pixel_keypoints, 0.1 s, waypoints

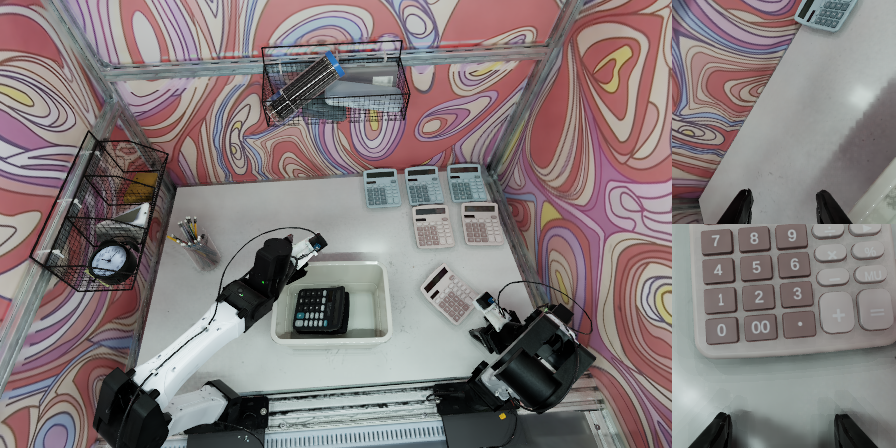R 396 278 987, -37 8 93, 78 -53 35, 55. L -103 51 891, 19 -44 88, 57 78 27, 35. Camera 997, -2 -56 -83

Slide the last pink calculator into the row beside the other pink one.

R680655519633648515652620514 L442572501466545501451517499
